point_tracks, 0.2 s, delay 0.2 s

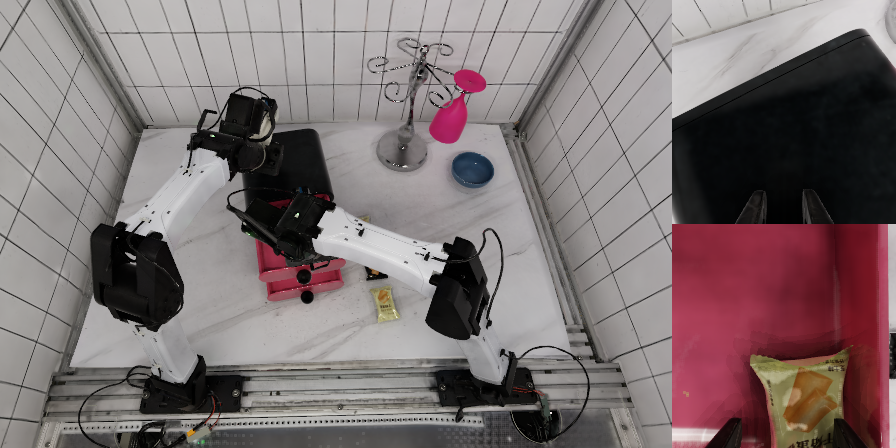R -40 50 814, 10 12 99, 98 -20 -8, 52. L -148 -152 879, 17 -13 98, 96 25 -13, 23. Camera 884, 1 -50 -86
0: (307.0, 244.2, 0.695)
1: (300.3, 251.3, 0.816)
2: (333.9, 244.5, 0.811)
10: (249.5, 154.1, 0.761)
11: (279.0, 158.8, 0.876)
12: (261.4, 154.5, 0.881)

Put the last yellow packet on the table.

0: (315.6, 242.4, 0.698)
1: (298.5, 250.5, 0.814)
2: (332.9, 244.3, 0.820)
10: (252.0, 159.8, 0.777)
11: (279.6, 167.0, 0.893)
12: (262.6, 162.8, 0.898)
